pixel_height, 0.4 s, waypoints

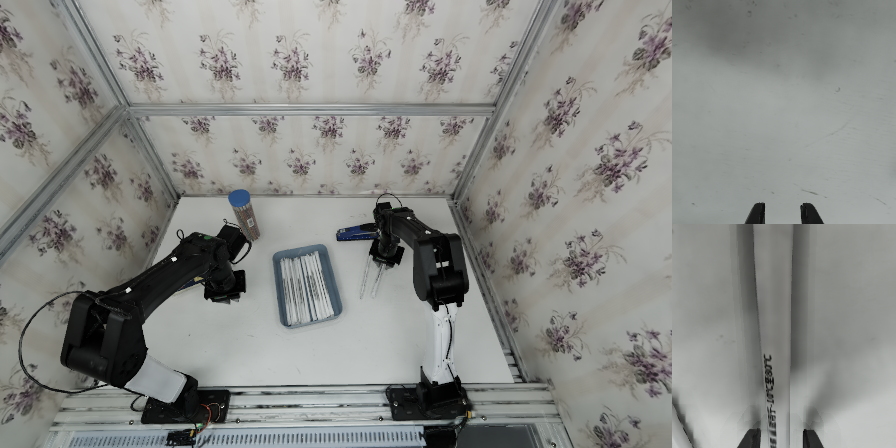R 171 845 533, 0 100 0, 93 0 -38, 19. L -278 769 370, 0 100 -1, 97 0 23, 16. Camera 861, 1 76 65, 100 -1 0

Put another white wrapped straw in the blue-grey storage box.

R383267007497498500499 L233299092500500500501
